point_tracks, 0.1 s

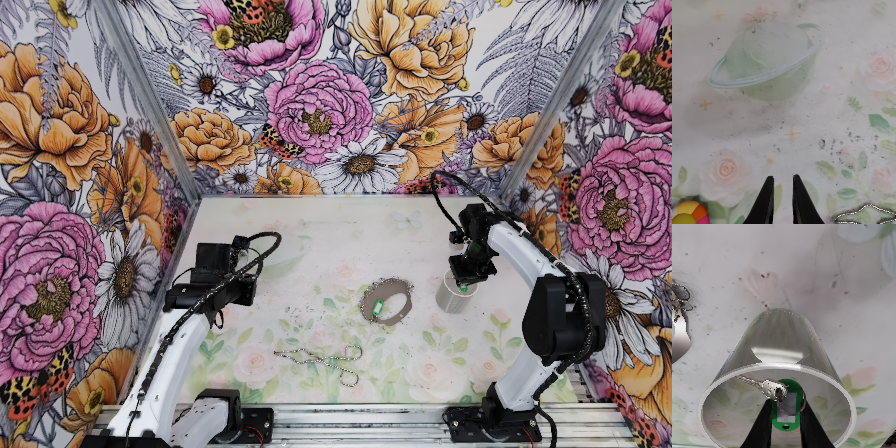R 343 157 889, 1 65 76, 99 -11 8, 20. L -220 146 809, 12 6 99, 98 15 -13, 14. Camera 886, 0 -65 -76
0: (477.1, 256.8, 0.797)
1: (456.0, 283.1, 0.887)
2: (470.1, 281.2, 0.891)
10: (224.2, 290.1, 0.690)
11: (252.9, 284.6, 0.807)
12: (239.9, 282.3, 0.811)

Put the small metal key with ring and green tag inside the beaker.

0: (474.1, 260.1, 0.809)
1: (454.4, 286.0, 0.898)
2: (466.5, 284.4, 0.901)
10: (224.1, 290.2, 0.690)
11: (253.0, 284.7, 0.807)
12: (239.7, 282.3, 0.811)
